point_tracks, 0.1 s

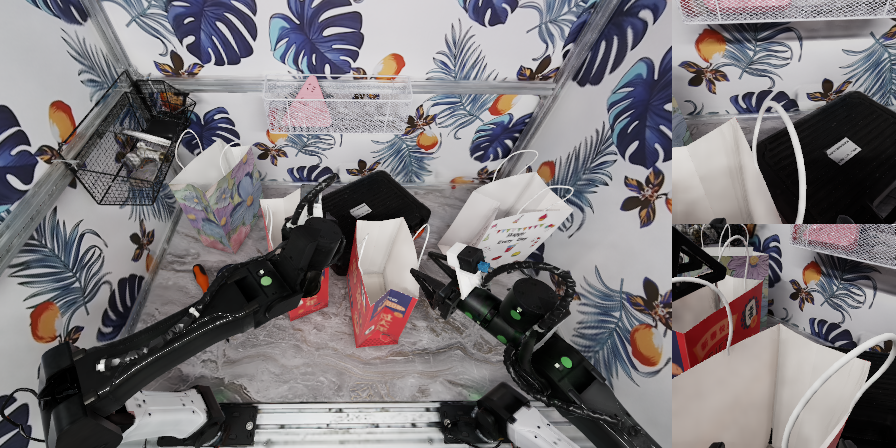R 173 81 585, -65 -52 55, 75 -55 37, 50. L -44 -13 630, 4 -57 82, 100 5 -1, 51. Camera 808, 2 -63 -78
0: (482.9, 307.5, 0.519)
1: (413.6, 277.0, 0.573)
2: (437.1, 255.0, 0.598)
10: (307.8, 255.3, 0.531)
11: (331.6, 218.5, 0.630)
12: (297.5, 216.7, 0.630)

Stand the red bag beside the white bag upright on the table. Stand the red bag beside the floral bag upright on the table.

0: (474.2, 300.9, 0.527)
1: (407.2, 270.2, 0.580)
2: (430.6, 249.3, 0.605)
10: (310.7, 253.9, 0.555)
11: (334.0, 220.1, 0.654)
12: (301.7, 217.1, 0.655)
